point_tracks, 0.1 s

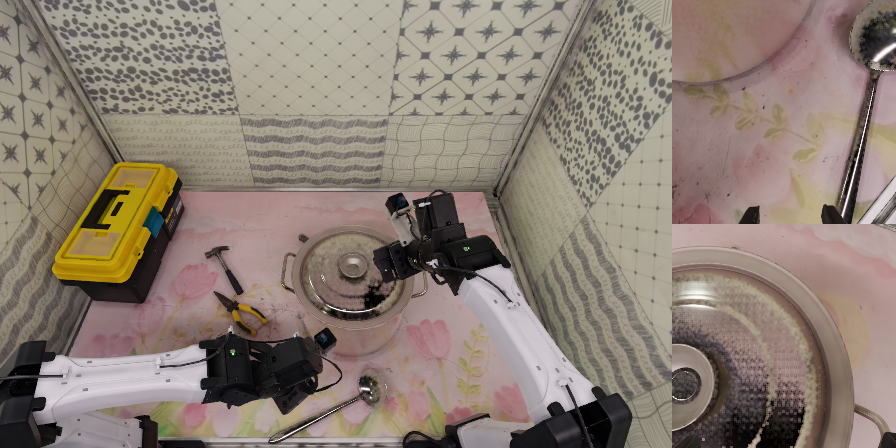R 125 58 778, -28 4 96, 90 -35 28, 91. L -68 296 740, 31 32 90, 60 66 -45, 32. Camera 884, 1 -63 -77
0: (427.2, 254.8, 0.663)
1: (373.6, 262.7, 0.763)
2: (419.7, 242.9, 0.794)
10: (272.9, 378.7, 0.633)
11: (308.5, 387.5, 0.728)
12: (293.6, 365.1, 0.752)

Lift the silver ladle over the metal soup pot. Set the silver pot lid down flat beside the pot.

0: (409.2, 253.0, 0.655)
1: (357.9, 266.1, 0.752)
2: (404.0, 244.6, 0.786)
10: (289.6, 383.2, 0.629)
11: (320.7, 398.3, 0.721)
12: (307.7, 374.6, 0.746)
